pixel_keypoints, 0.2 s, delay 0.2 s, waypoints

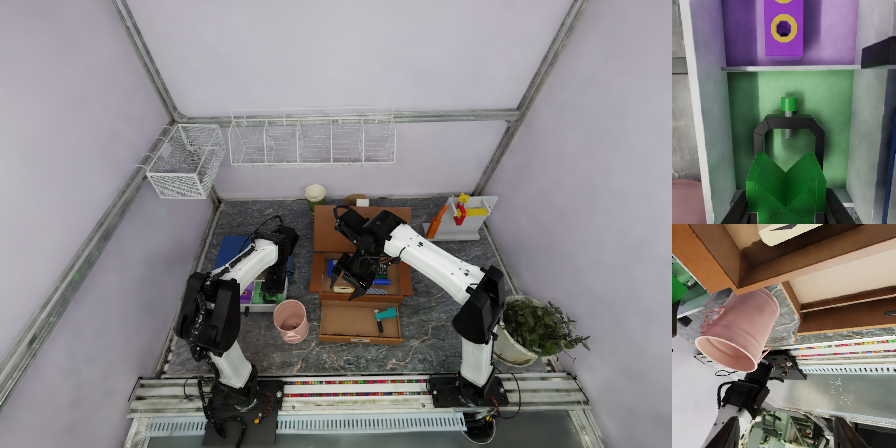R 16 180 740, -43 76 49, 83 54 -10, 55. L -203 206 883, -24 62 75, 1 -77 64, 40. Camera 888, -1 -63 -77

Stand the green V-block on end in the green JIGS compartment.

R527553502495589500516610500 L440571510439593497438601526
